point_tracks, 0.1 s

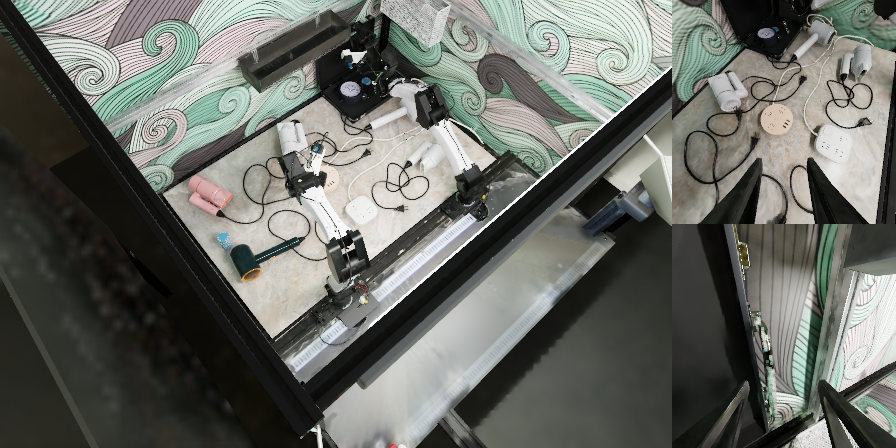R 72 -738 1660, -60 -80 -4, 27 -15 -95, 71. L -60 -160 1394, 27 -30 92, 93 33 -16, 44. Camera 1401, 1 -45 -89
0: (373.1, 58.1, 1.665)
1: (351.0, 39.3, 1.703)
2: (358.4, 25.7, 1.617)
10: (305.1, 182.3, 1.284)
11: (326.6, 177.6, 1.388)
12: (308.4, 171.4, 1.399)

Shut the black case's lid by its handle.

0: (371.3, 58.9, 1.671)
1: (349.5, 41.1, 1.714)
2: (356.0, 27.0, 1.628)
10: (305.1, 182.4, 1.284)
11: (326.6, 177.7, 1.388)
12: (308.4, 171.3, 1.399)
